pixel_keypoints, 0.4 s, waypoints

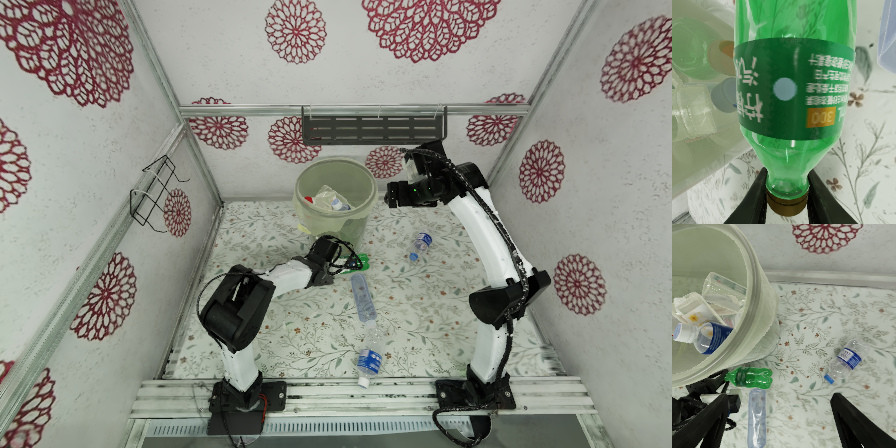R 188 -72 794, -24 7 97, 97 -4 24, 85. L -36 151 967, 13 10 99, 15 98 -12, 29. Camera 892, -1 -64 -77

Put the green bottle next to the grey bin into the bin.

R600470682569488668602508624 L482568344492567366491557362
